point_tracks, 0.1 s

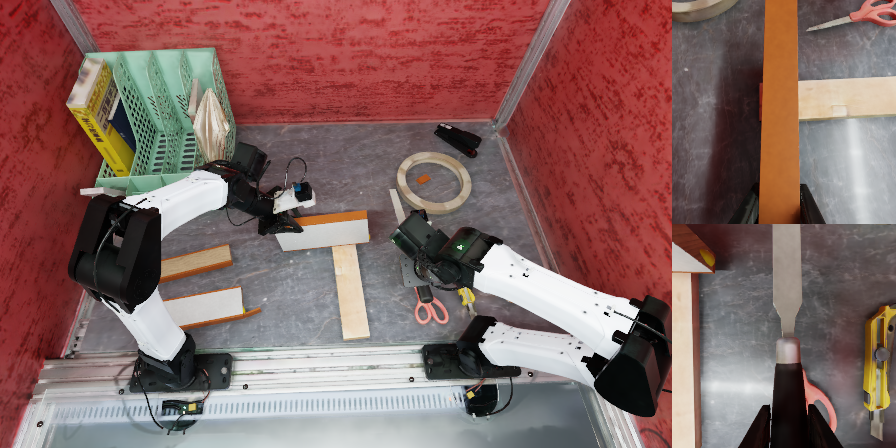R 177 97 802, 0 15 99, 99 -13 2, 22. L -89 1 867, 67 37 64, 6 84 -54, 22. Camera 848, 1 -53 -85
0: (432.6, 266.8, 0.683)
1: (408.6, 270.3, 0.801)
2: (427.6, 267.8, 0.802)
10: (256.3, 203.6, 0.790)
11: (297.9, 231.9, 0.856)
12: (297.9, 216.8, 0.879)

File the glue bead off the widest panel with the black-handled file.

0: (432.6, 278.4, 0.662)
1: (413.3, 275.7, 0.781)
2: (422.8, 275.4, 0.781)
10: (256.3, 203.5, 0.790)
11: (297.9, 227.7, 0.862)
12: (297.9, 220.5, 0.873)
